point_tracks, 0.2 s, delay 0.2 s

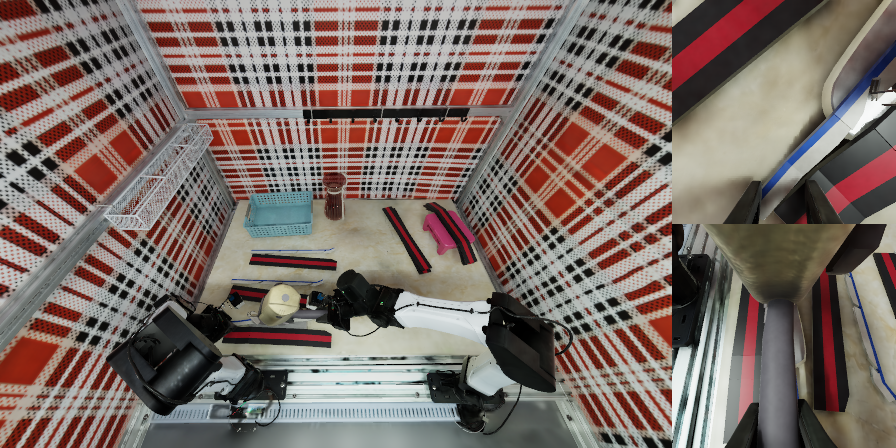R -47 276 668, -76 40 51, 3 -76 65, 24. L -354 334 736, 29 38 88, 69 55 -47, 30. Camera 798, 0 -64 -77
0: (352.1, 306.9, 0.607)
1: (319.9, 322.6, 0.653)
2: (321.1, 307.7, 0.682)
10: (200.4, 324.5, 0.630)
11: (233.8, 329.6, 0.724)
12: (226.9, 318.3, 0.747)

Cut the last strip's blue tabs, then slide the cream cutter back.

0: (361.4, 308.7, 0.614)
1: (331.4, 320.4, 0.675)
2: (331.8, 313.7, 0.688)
10: (203.0, 328.9, 0.637)
11: (233.9, 337.3, 0.726)
12: (227.2, 325.8, 0.751)
